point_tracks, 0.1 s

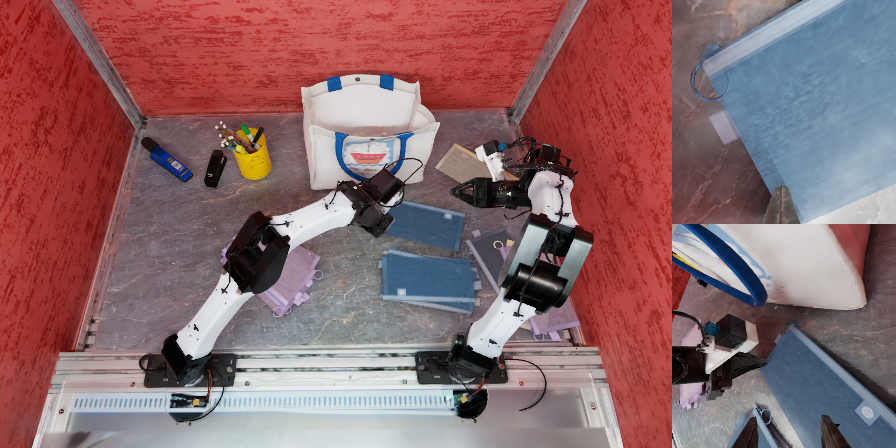R 294 -76 976, -72 -8 69, 69 -6 72, 37. L 109 -3 1091, 28 19 94, 72 61 -33, 0. Camera 982, -1 -47 -88
0: (510.9, 193.5, 0.893)
1: (453.9, 191.9, 0.956)
2: (465.4, 191.8, 0.997)
10: (367.7, 213.4, 0.977)
11: (379.8, 225.2, 1.087)
12: (374.1, 220.6, 1.094)

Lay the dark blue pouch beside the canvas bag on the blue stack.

0: (516.6, 208.4, 0.913)
1: (460.3, 201.6, 0.970)
2: (470.0, 206.9, 1.014)
10: (365.9, 215.7, 0.983)
11: (377.0, 228.1, 1.093)
12: (371.4, 223.5, 1.100)
